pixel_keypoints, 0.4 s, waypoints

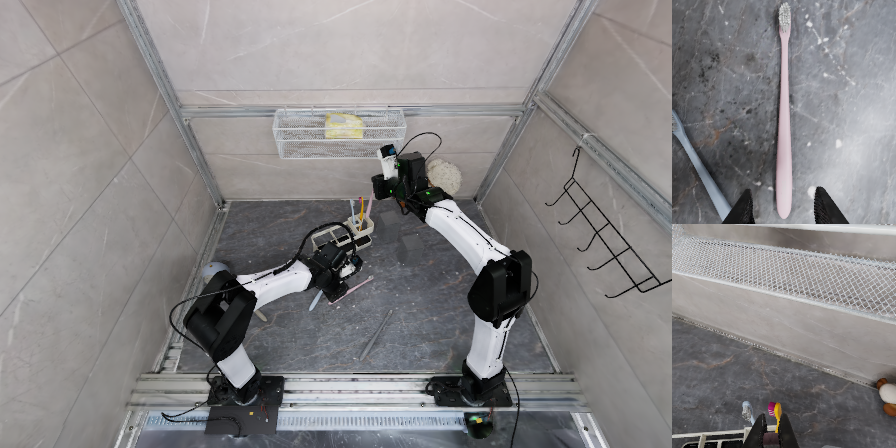R 126 -141 862, -42 -35 84, 90 -28 34, 9. L 12 210 882, 35 42 84, 54 64 -54, 33. Camera 877, -1 -65 -76

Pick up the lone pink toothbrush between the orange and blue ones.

R557470559533458555538454551 L493593544511615537500593541
